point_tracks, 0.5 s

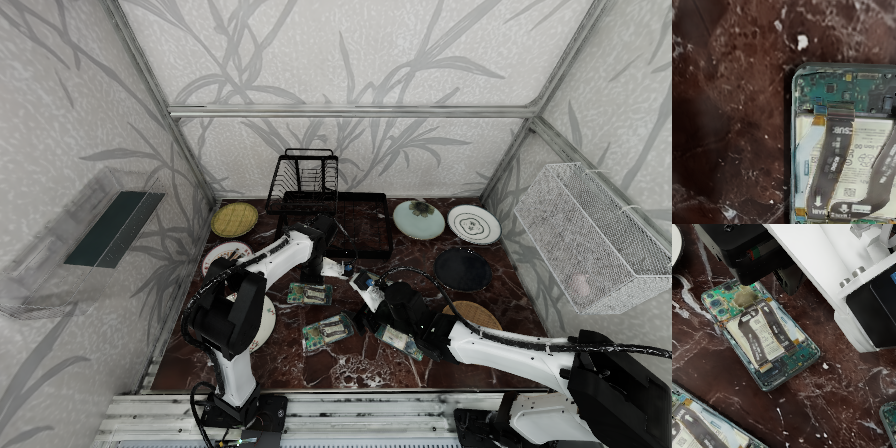R 54 205 705, -66 -9 74, 63 -60 49, 94. L -65 165 812, 0 53 85, -7 85 -53, 0. Camera 795, 0 -64 -77
0: (392.6, 314.9, 0.616)
1: (343.1, 315.9, 0.677)
2: (367.9, 284.6, 0.733)
10: (312.3, 261.2, 0.711)
11: (314.8, 280.0, 0.807)
12: (315.5, 273.9, 0.818)

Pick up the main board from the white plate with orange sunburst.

0: (392.6, 315.0, 0.616)
1: (343.0, 316.1, 0.676)
2: (368.0, 284.5, 0.733)
10: (298.2, 266.1, 0.698)
11: (302.2, 285.8, 0.792)
12: (302.5, 279.6, 0.803)
